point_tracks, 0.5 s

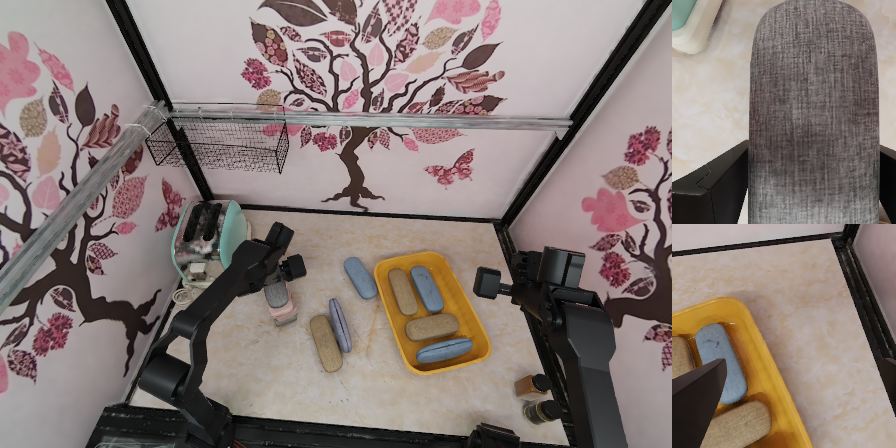R 398 132 678, 16 -7 98, 97 18 -15, 86. L -181 161 841, -11 36 93, 94 -27 22, 55. Camera 885, 0 -64 -77
0: (535.5, 298.1, 0.560)
1: (484.9, 276.6, 0.685)
2: (533.8, 286.1, 0.670)
10: (268.1, 271.5, 0.730)
11: (285.4, 276.4, 0.850)
12: (259.3, 284.6, 0.833)

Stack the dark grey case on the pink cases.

0: (535.5, 298.1, 0.560)
1: (484.9, 276.7, 0.685)
2: (533.7, 286.1, 0.670)
10: (269.4, 274.0, 0.740)
11: (283.6, 279.1, 0.858)
12: (262.9, 285.8, 0.845)
